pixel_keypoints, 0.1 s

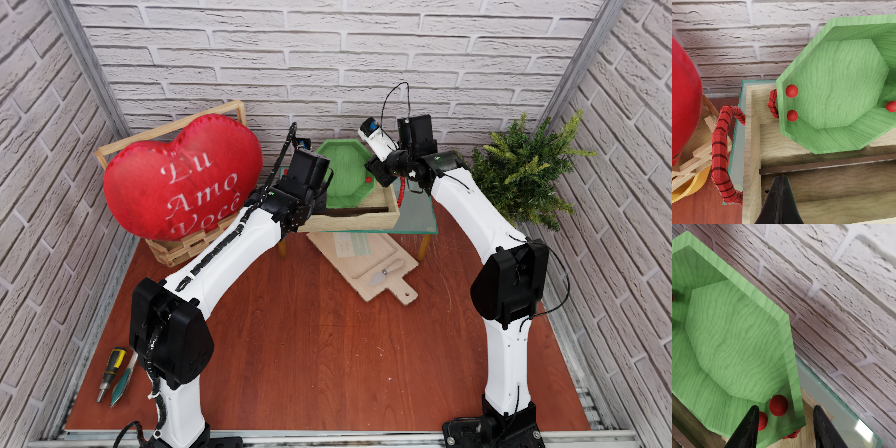R 94 -154 932, -44 -19 88, 72 -66 21, 38. L -71 -78 855, 0 -26 97, 100 4 1, 0. Camera 883, 4 -63 -77

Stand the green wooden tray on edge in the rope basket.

R564411454531410465545397461 L466461522475447519467446519
